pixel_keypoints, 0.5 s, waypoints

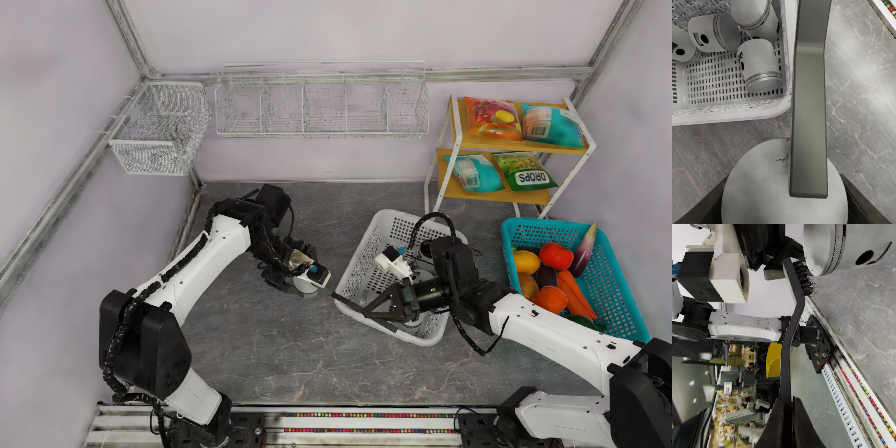R 67 171 672, -96 28 4, 17 44 88, 8. L -65 121 766, 52 57 64, -49 81 -32, 65. Camera 852, -2 -63 -78

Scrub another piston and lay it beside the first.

R574581524516606530518610518 L437540501462602504479562498
